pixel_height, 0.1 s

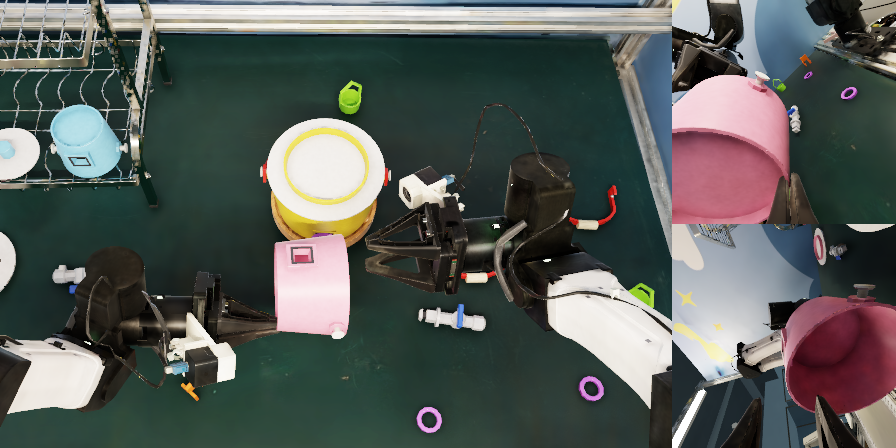R 79 650 275, -99 6 -10, 8 96 -26, 40. L -44 739 219, 99 12 1, -8 70 -71, 3. Camera 866, 4 90 43, 100 -5 0

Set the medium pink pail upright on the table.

R378255212498501500501 L269324128501500499497
